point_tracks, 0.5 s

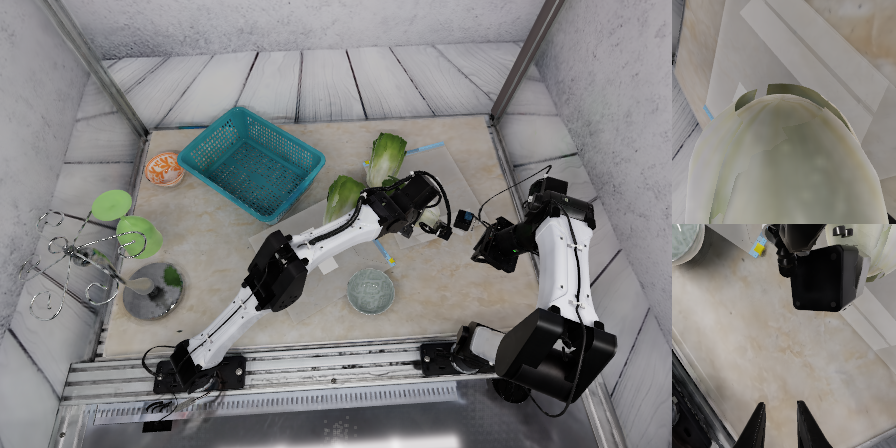R 318 66 809, -30 31 90, 44 -79 42, 23. L 201 -37 942, 40 -10 91, -41 87 28, 69. Camera 912, 0 -46 -89
0: (519.0, 239.0, 0.701)
1: (475.7, 261.6, 0.800)
2: (481.0, 245.7, 0.818)
10: (402.8, 213.3, 0.833)
11: (405.4, 224.5, 0.955)
12: (421.4, 194.6, 0.930)

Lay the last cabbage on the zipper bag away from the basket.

0: (519.0, 238.9, 0.701)
1: (475.5, 261.7, 0.800)
2: (481.0, 245.5, 0.818)
10: (402.7, 221.0, 0.871)
11: (405.3, 229.4, 0.991)
12: (418.3, 207.4, 0.974)
